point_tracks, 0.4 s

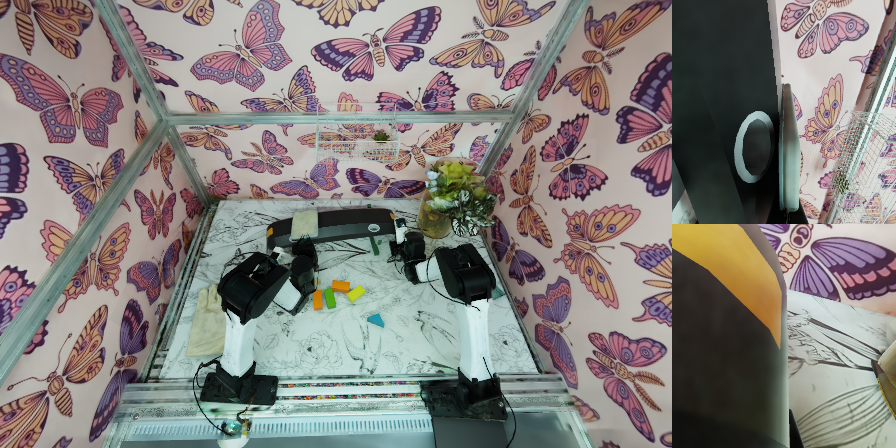R 244 39 1096, -10 -51 86, 97 -24 -4, 4. L -104 41 943, -7 -78 62, -11 -62 -78, 3. Camera 898, 1 -63 -77
0: (407.2, 251.8, 0.993)
1: (394.7, 234.6, 1.097)
2: (400.6, 233.1, 1.096)
10: (305.2, 267.0, 0.868)
11: (304.7, 234.1, 0.934)
12: (306.0, 238.0, 0.952)

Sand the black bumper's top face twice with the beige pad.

0: (407.2, 251.8, 0.993)
1: (395.1, 234.5, 1.097)
2: (400.1, 233.2, 1.096)
10: (288.0, 268.1, 0.851)
11: (287.3, 235.4, 0.920)
12: (289.1, 238.9, 0.936)
